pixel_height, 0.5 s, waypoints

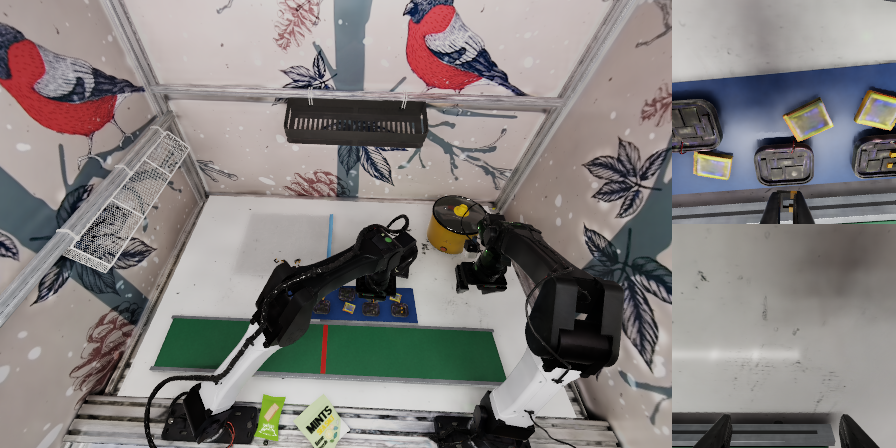R 388 730 396, 0 100 0, 100 0 -4, 64. L 113 749 378, 2 100 0, 99 -2 -11, 10. Camera 809, 1 75 66, 100 -1 0

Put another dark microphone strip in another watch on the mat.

R471290079500500500501 L374304038499490503494
